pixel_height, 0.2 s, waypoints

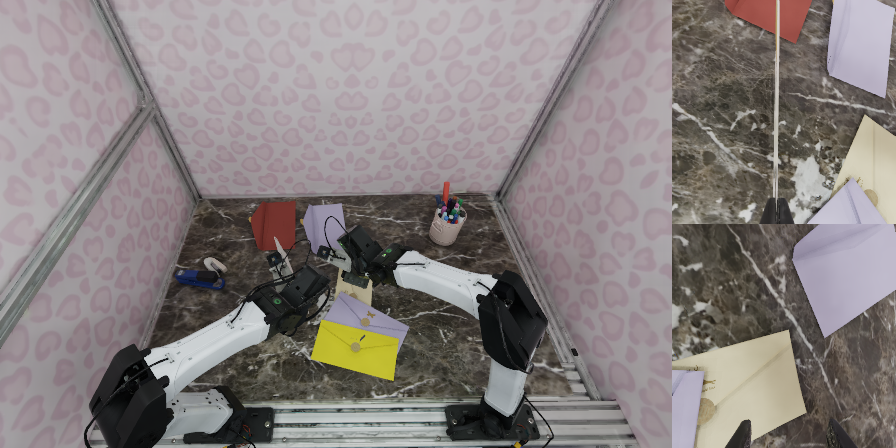R 40 769 480, -23 81 53, 33 -45 83, 41. L -112 746 394, -11 73 67, 90 -21 38, 2. Camera 890, 0 77 63, 100 0 0

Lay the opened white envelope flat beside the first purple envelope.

R353265127509493494501 L294282173506498499498
